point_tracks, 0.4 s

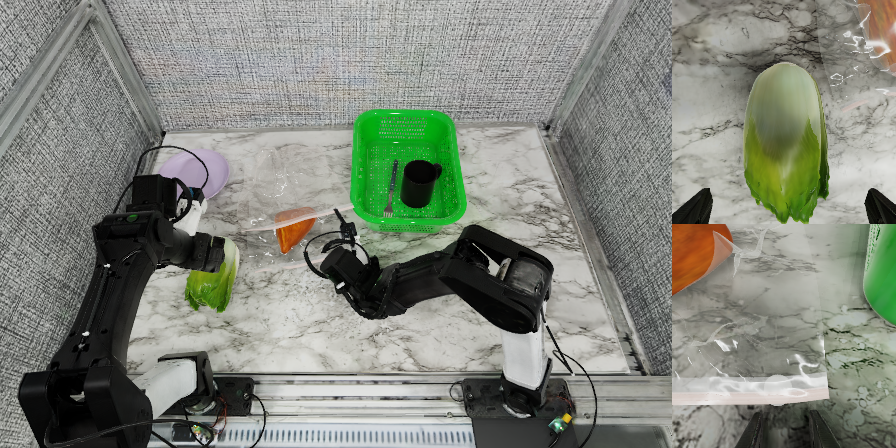R 31 89 967, -16 -25 96, 97 -22 10, 26. L -277 60 827, 6 20 98, 99 13 -8, 91. Camera 863, -3 -56 -83
0: (360.2, 281.5, 0.852)
1: (339.9, 264.0, 0.965)
2: (358.7, 259.6, 0.969)
10: (170.8, 244.9, 0.709)
11: (224.4, 257.9, 0.822)
12: (171.2, 250.2, 0.832)

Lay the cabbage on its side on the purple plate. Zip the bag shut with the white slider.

0: (358.1, 281.3, 0.854)
1: (337.3, 261.5, 0.964)
2: (356.6, 257.0, 0.969)
10: (164.5, 244.2, 0.702)
11: (220.5, 261.6, 0.810)
12: (167.7, 253.1, 0.824)
